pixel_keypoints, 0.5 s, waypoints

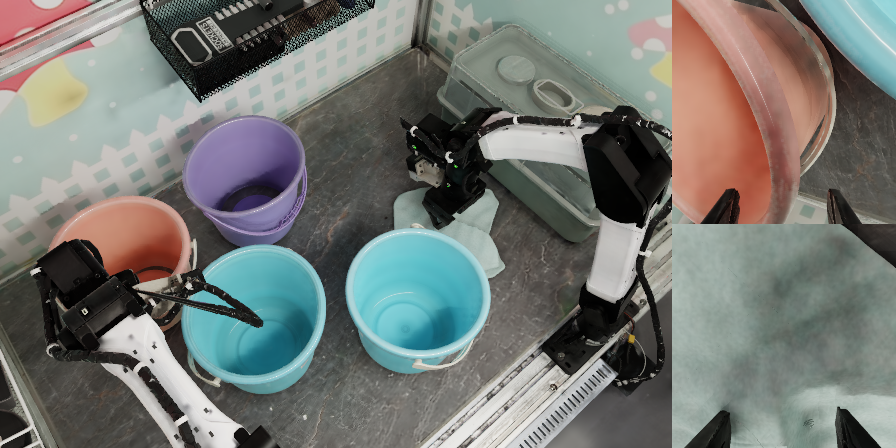R 222 -18 1094, 0 52 85, 75 -56 34, 56. L -306 126 826, -22 8 97, 39 92 1, 43. Camera 962, 0 -52 -86

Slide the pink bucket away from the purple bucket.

R620444514597511513622479513 L290636529309652525295599525
